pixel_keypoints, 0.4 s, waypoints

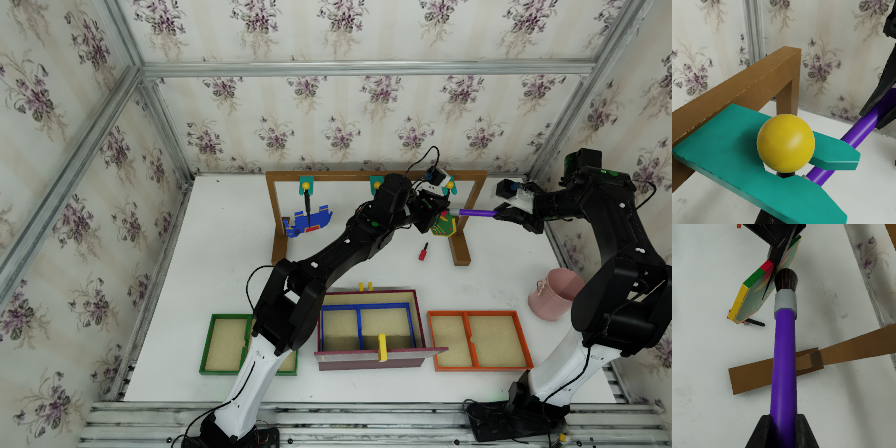R 388 -25 868, -56 12 82, 27 -91 32, 15. L 257 -53 886, 87 -22 45, 46 69 -55, 12. Camera 891, 0 -61 -79

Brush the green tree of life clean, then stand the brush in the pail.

R711476507659494507659483502 L567483500608472504602464496
